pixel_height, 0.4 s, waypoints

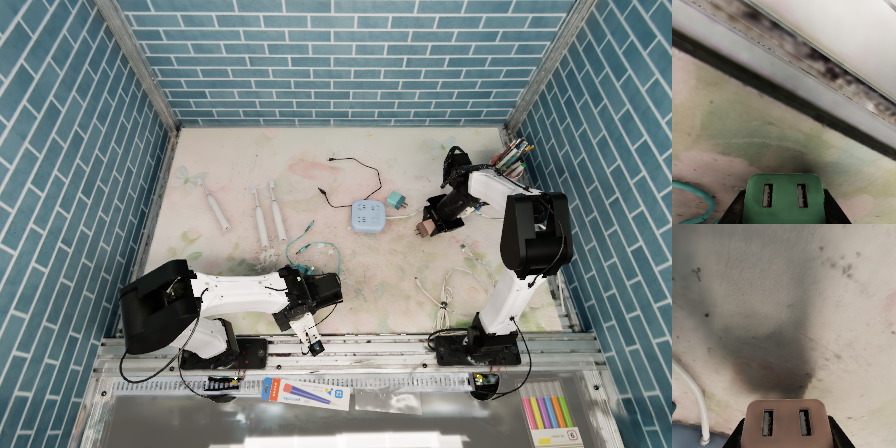R 275 893 494, -27 96 0, 39 11 -91, 41. L -95 909 252, -9 98 15, -85 0 -53, 41. Camera 930, 1 87 49, 100 -1 0

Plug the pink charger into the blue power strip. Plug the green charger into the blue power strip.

R425219064517459521459 L294313021499501500459
